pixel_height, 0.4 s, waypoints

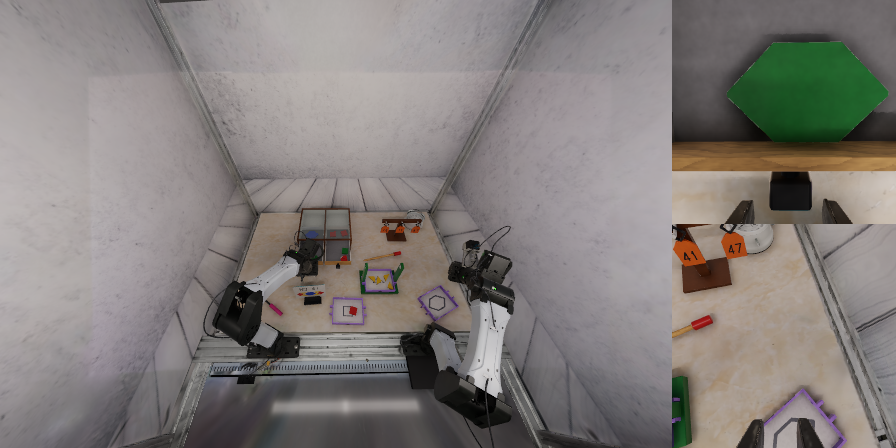R 452 649 339, 19 70 69, 97 -1 -25, 21. L -130 812 410, 0 94 33, 100 0 0, 38. Camera 902, 0 76 65, 100 0 0

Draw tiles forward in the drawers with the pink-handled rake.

R455267251500499500501 L303268134493487501501
